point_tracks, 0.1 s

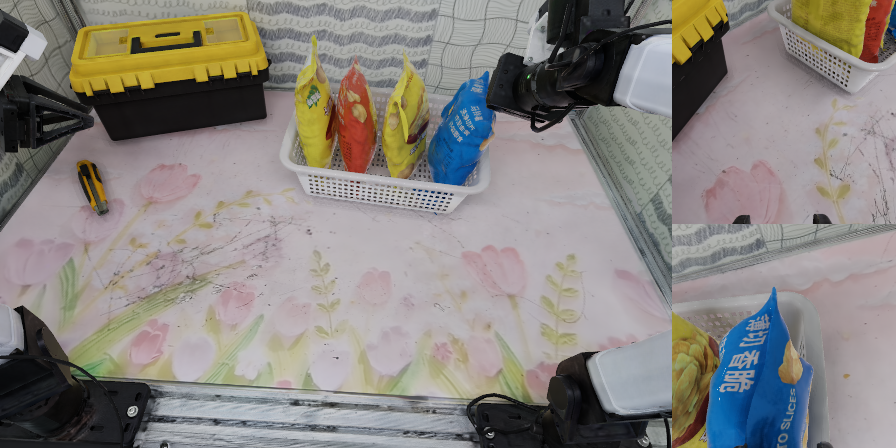R 250 -189 600, -4 -18 98, 96 25 9, 30. L -355 -150 555, 71 -11 70, 60 62 -51, 31. Camera 556, 2 -63 -77
0: (548.7, 84.6, 0.482)
1: (487.9, 92.8, 0.598)
2: (518.6, 102.2, 0.602)
10: (-39.4, 107.1, 0.471)
11: (83.8, 124.5, 0.542)
12: (73.9, 107.0, 0.568)

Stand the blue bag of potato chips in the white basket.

0: (599.7, 67.6, 0.451)
1: (512.2, 75.9, 0.558)
2: (542.6, 80.4, 0.570)
10: (-39.3, 107.2, 0.471)
11: (83.9, 124.5, 0.542)
12: (74.0, 107.0, 0.568)
